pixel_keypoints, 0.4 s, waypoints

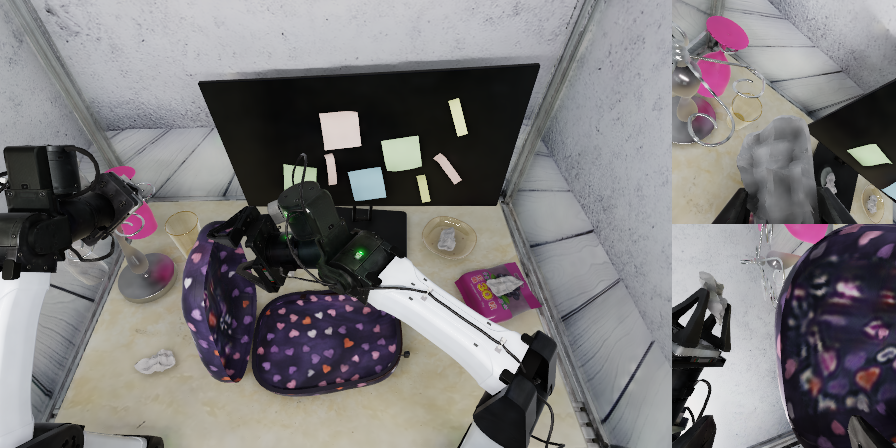R -172 46 638, -91 6 42, 34 69 64, 82. L -360 -40 669, -2 -24 97, 76 -64 -14, 40. Camera 888, -3 -65 -76

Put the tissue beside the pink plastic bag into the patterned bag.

R542542551478520634511584580 L349510438395460439365476443
